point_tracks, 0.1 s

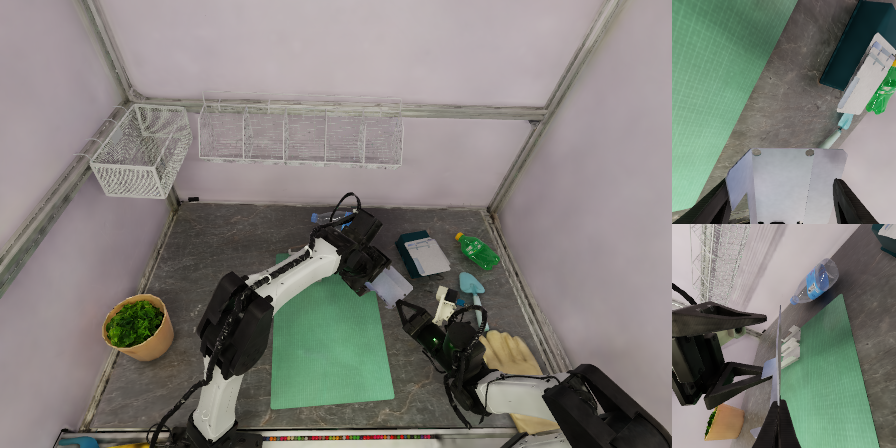R 160 198 820, -53 -54 65, 44 48 76, 1. L 102 137 855, 47 41 78, 67 -74 -1, 68. Camera 881, 6 -66 -75
0: (436.7, 342.4, 0.742)
1: (399.8, 303.3, 0.812)
2: (402.3, 305.8, 0.828)
10: (355.9, 262.2, 0.761)
11: (387.3, 264.6, 0.855)
12: (364.3, 290.2, 0.855)

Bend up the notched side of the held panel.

0: (436.2, 343.0, 0.742)
1: (398.7, 304.5, 0.812)
2: (401.5, 306.4, 0.827)
10: (355.9, 262.2, 0.761)
11: (387.1, 264.8, 0.855)
12: (364.5, 290.0, 0.855)
